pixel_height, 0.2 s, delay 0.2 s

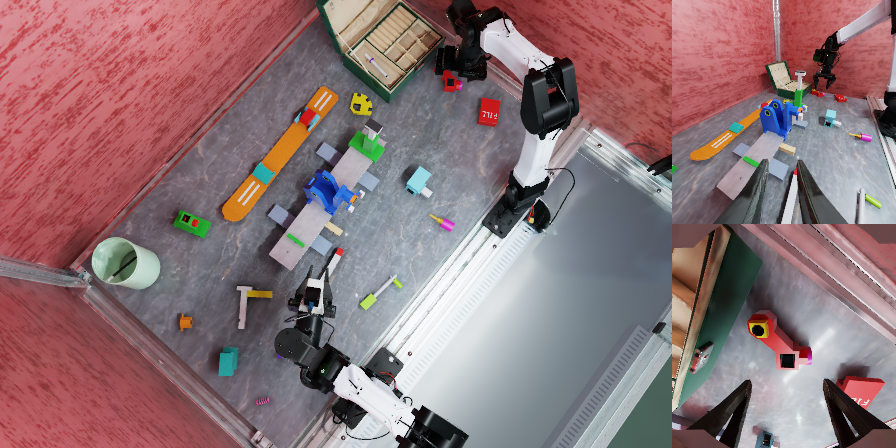R 316 1254 658, -5 100 2, 99 5 -11, 73. L -34 1132 126, 17 14 98, 99 1 -17, 26. Camera 1323, 0 98 20, 100 0 0

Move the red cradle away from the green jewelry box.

R458077070497503496499 L319273191500500500499
